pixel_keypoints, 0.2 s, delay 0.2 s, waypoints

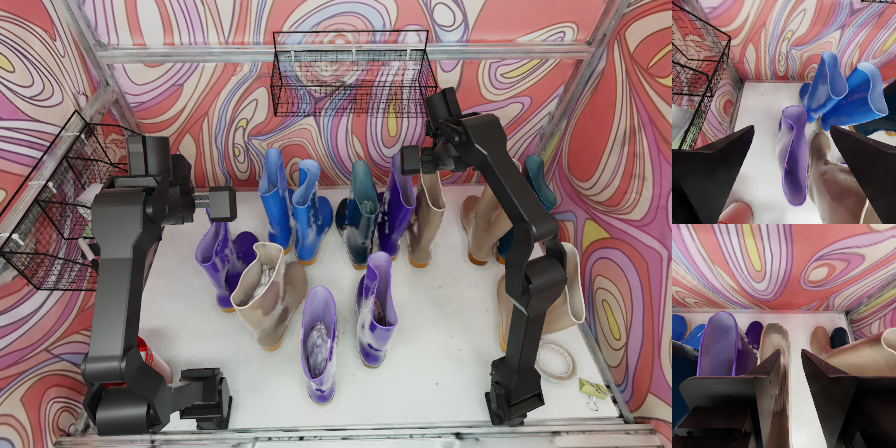R 239 -136 868, 10 3 99, 99 -5 -10, 23. L -269 -37 721, -1 -8 100, 100 -4 1, 86. Camera 874, -1 -64 -77

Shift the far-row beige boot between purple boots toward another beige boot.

R610409539592425533608423534 L335475500387470500335473500
